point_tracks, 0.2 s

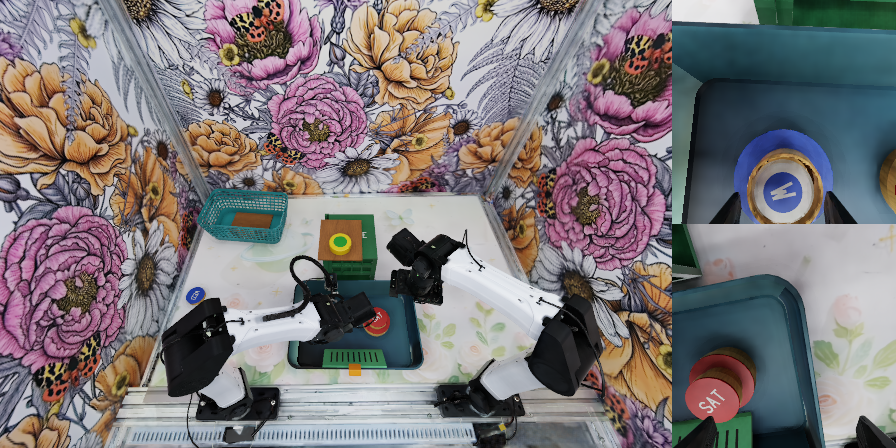R 203 193 799, 2 53 85, 98 16 -12, 82. L -12 256 833, -2 16 99, 100 -2 3, 50. Camera 886, -2 -64 -77
0: (421.1, 278.9, 0.697)
1: (392.2, 292.2, 0.805)
2: (430.5, 299.2, 0.792)
10: (332.4, 322.2, 0.715)
11: (344.2, 314.5, 0.834)
12: (319.5, 315.3, 0.832)

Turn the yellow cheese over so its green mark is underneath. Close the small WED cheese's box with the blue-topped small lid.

0: (418.0, 277.0, 0.695)
1: (388.2, 289.8, 0.804)
2: (428.7, 296.7, 0.792)
10: (326.4, 313.1, 0.687)
11: (339.9, 306.7, 0.806)
12: (314.6, 307.9, 0.804)
